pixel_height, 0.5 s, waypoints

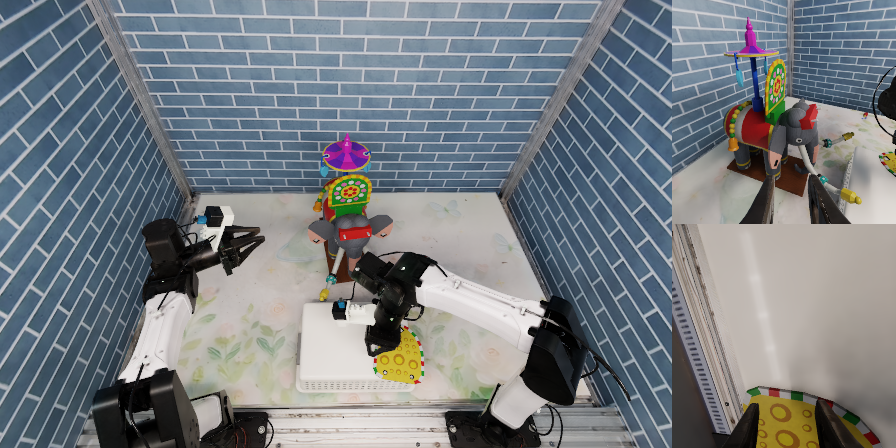R 96 753 274, -22 95 -23, 16 27 95, 40. L -167 582 449, 86 6 50, 50 0 -87, 25. Camera 882, 1 77 64, 100 -1 0

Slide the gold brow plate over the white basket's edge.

R372345107500500500501 L257236301500500500499
